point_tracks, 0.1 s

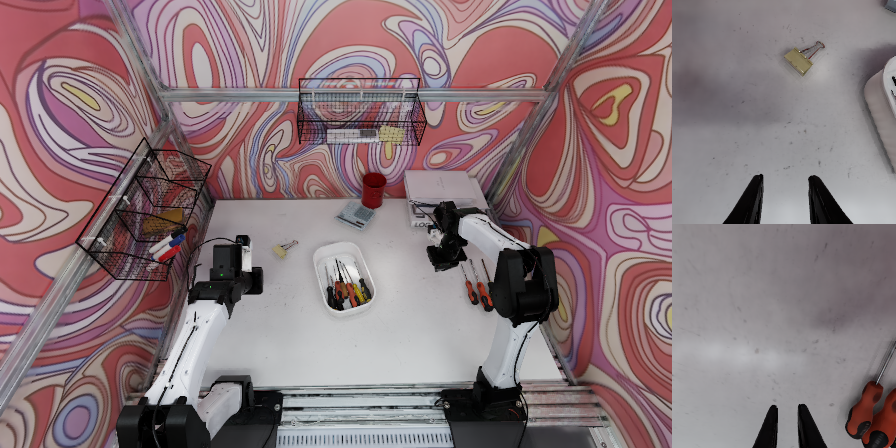R 329 141 954, 2 64 77, 99 -13 8, 14. L -232 145 834, 1 1 100, 100 -1 -1, 30. Camera 898, 0 -64 -77
0: (450.0, 246.4, 0.861)
1: (434.4, 269.1, 0.952)
2: (444.6, 267.6, 0.955)
10: (238.2, 284.3, 0.714)
11: (261.7, 276.1, 0.834)
12: (243.6, 276.2, 0.835)

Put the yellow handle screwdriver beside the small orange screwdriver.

0: (439.1, 245.4, 0.844)
1: (423.0, 266.1, 0.940)
2: (433.4, 264.5, 0.944)
10: (238.3, 284.3, 0.714)
11: (261.7, 276.1, 0.834)
12: (243.6, 276.2, 0.835)
